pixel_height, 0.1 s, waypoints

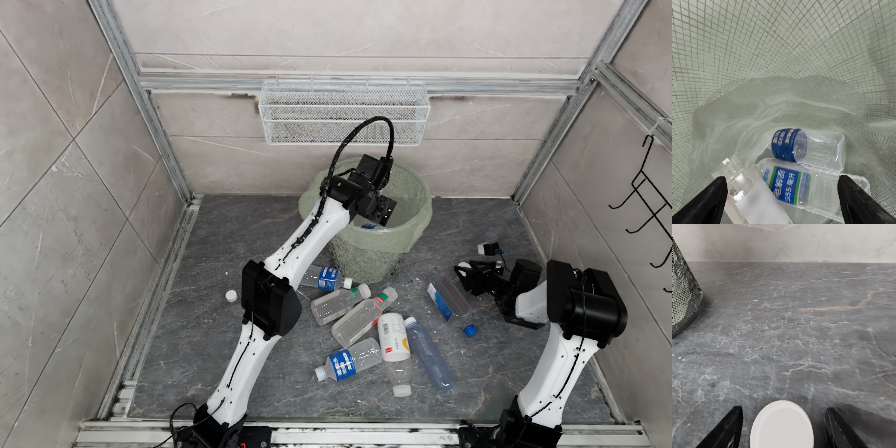R 397 856 566, -45 38 81, 89 14 43, 58. L 101 655 628, 27 73 62, 86 10 -50, 77. Camera 874, 1 76 65, 100 -1 0

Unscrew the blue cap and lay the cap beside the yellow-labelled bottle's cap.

R466267020500500500501 L371204221499500500501
